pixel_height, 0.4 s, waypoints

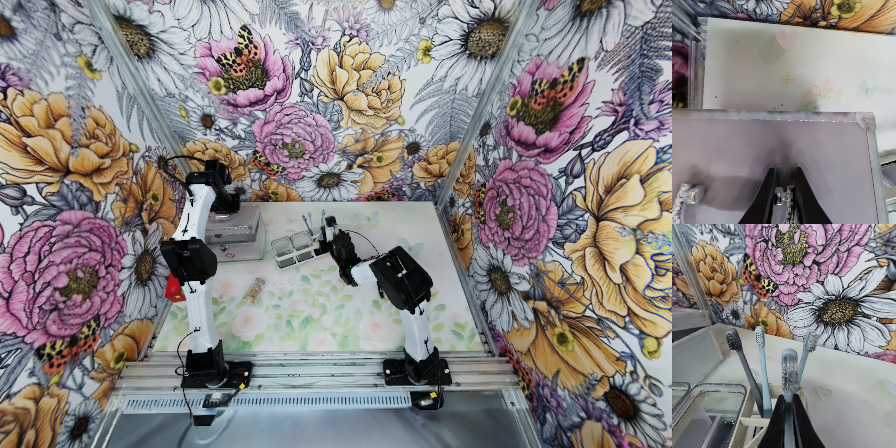R -43 752 613, -43 13 89, 90 3 43, 8. L -397 712 670, -3 93 37, 100 -1 10, 18. Camera 902, 0 76 65, 100 0 0

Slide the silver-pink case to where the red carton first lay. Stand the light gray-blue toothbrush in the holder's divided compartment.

R324229150499500500510 L233211190499500500516
